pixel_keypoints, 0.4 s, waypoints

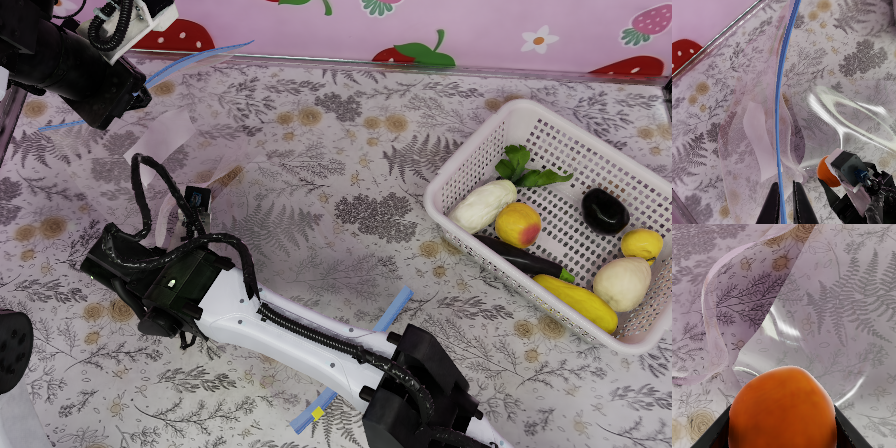R -193 60 833, -13 -12 98, 98 15 15, 56. L -214 -138 669, 30 7 95, 72 64 -27, 8. Camera 839, 2 -48 -88

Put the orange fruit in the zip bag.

R344601538341569536366573529 L222256500309317502297301498
